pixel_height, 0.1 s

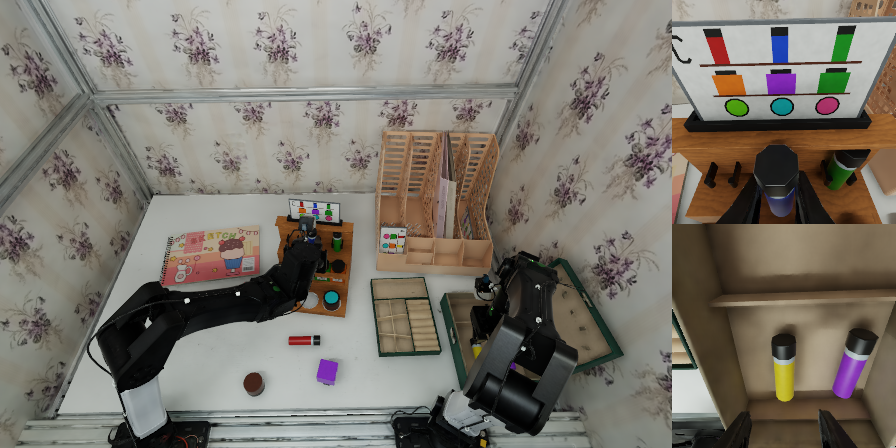R 349 784 314, -1 99 -10, 100 1 1, 45. L -64 695 538, 13 28 95, 99 2 -14, 23. Camera 873, 0 76 65, 100 0 0

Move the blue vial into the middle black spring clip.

R487339089500500500501 L312241169502499499477
